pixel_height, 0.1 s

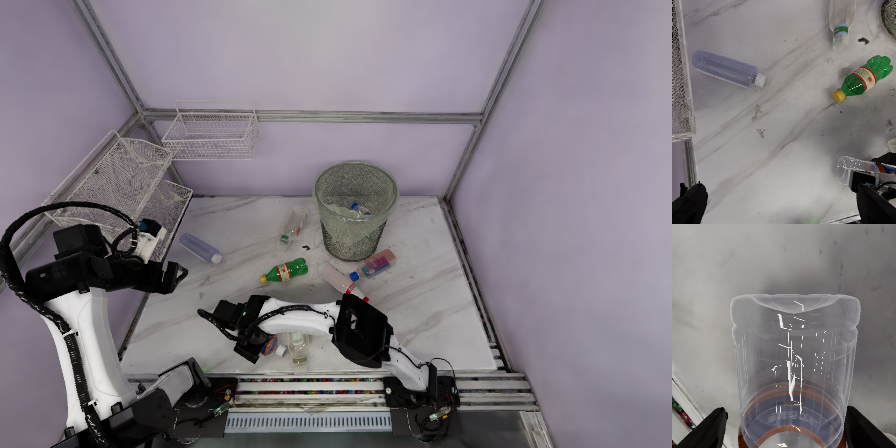R -212 838 245, -17 98 8, 43 0 90, 75. L -402 587 335, 14 81 57, 97 0 -23, 92. Camera 880, 1 77 63, 100 -2 0

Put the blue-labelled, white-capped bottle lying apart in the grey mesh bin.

R261340038499500499490 L165269294500500500501
